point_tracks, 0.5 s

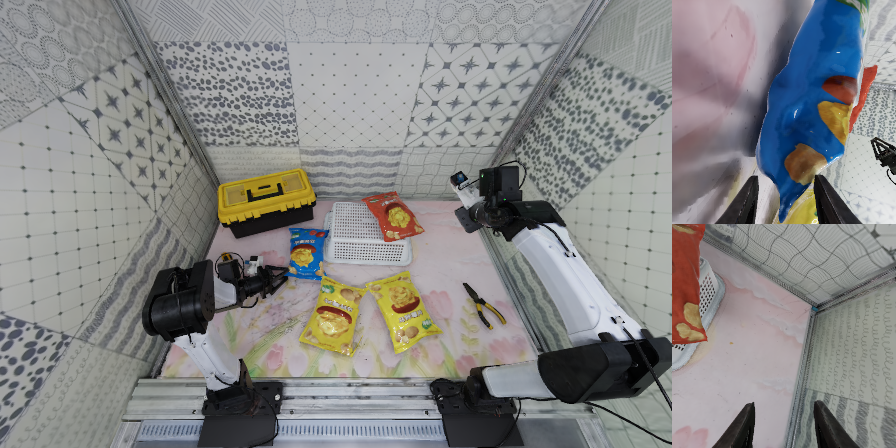R 382 -35 678, 23 -9 97, 82 -51 -24, 42. L -179 178 835, 80 -19 56, 23 -77 -59, 43. Camera 799, 0 -63 -78
0: (486.6, 213.4, 0.562)
1: (460.2, 217.2, 0.686)
2: (481.3, 205.7, 0.671)
10: (250.1, 286.6, 0.767)
11: (285.6, 269.0, 0.816)
12: (283.7, 280.7, 0.854)

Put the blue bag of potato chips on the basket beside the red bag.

0: (511.0, 236.4, 0.517)
1: (470.2, 235.0, 0.639)
2: (493.0, 226.4, 0.633)
10: (250.1, 286.6, 0.767)
11: (285.6, 269.0, 0.816)
12: (283.7, 280.8, 0.854)
